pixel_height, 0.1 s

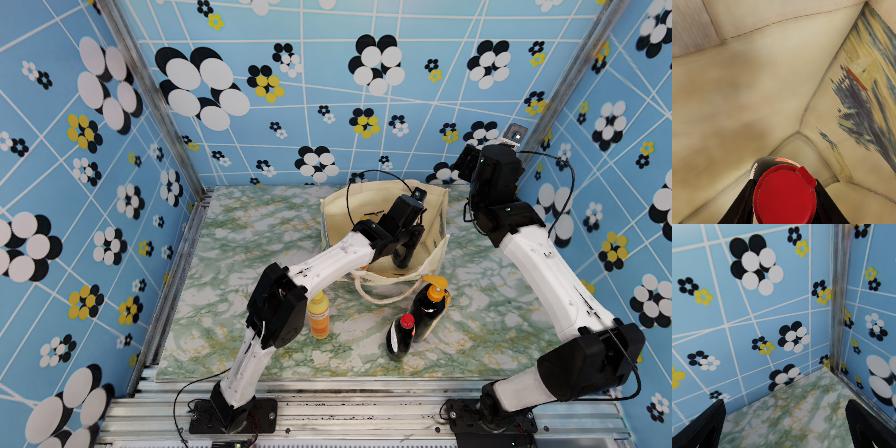R 355 489 585, 37 16 91, 90 19 -40, 87. L 203 696 539, 47 60 65, 81 0 -59, 39. Camera 898, 0 79 62, 100 0 0

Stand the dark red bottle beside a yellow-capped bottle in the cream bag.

R488156408500500500501 L408225206500499500461
